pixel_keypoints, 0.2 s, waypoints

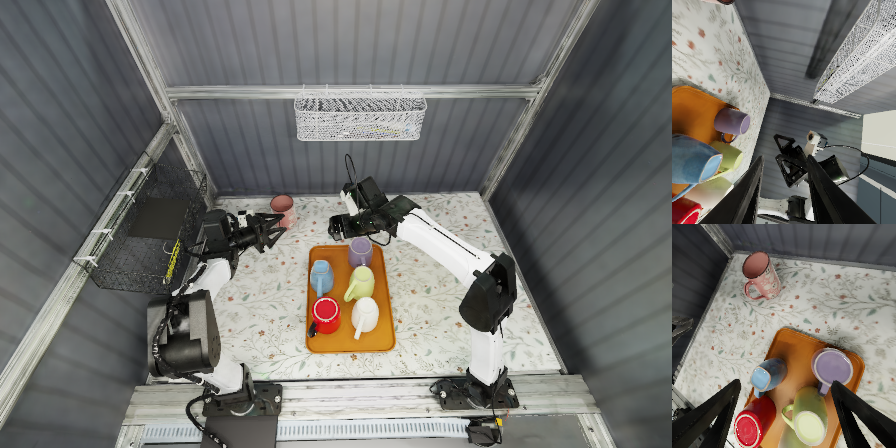R 28 13 856, -43 16 89, 88 -15 45, 91. L -162 -1 850, 78 -36 50, 0 -81 -59, 42. Camera 901, -1 -63 -78

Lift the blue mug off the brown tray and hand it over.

R508514505480534520515524500 L407523499444485496446514502
